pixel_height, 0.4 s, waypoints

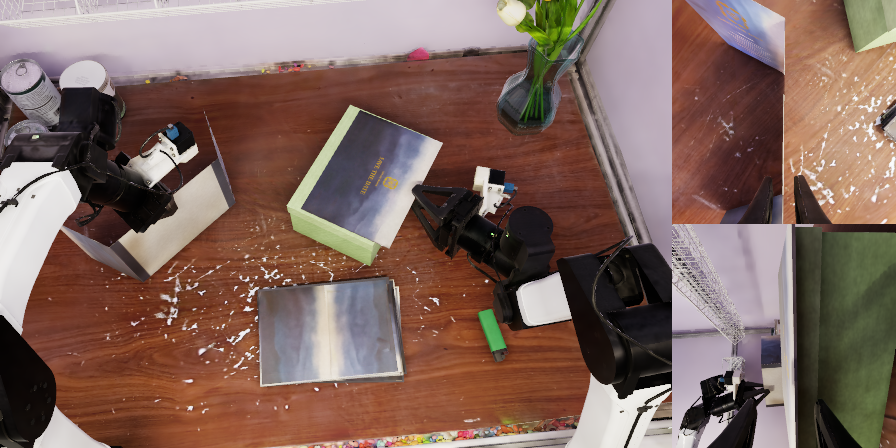R 116 771 412, -76 10 64, 6 100 -8, 44. L -270 732 386, 24 94 25, 72 0 -69, 18. Camera 874, -2 90 43, 100 2 0

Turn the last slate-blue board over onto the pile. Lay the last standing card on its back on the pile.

R419193106505502500501 L165205142500501500499
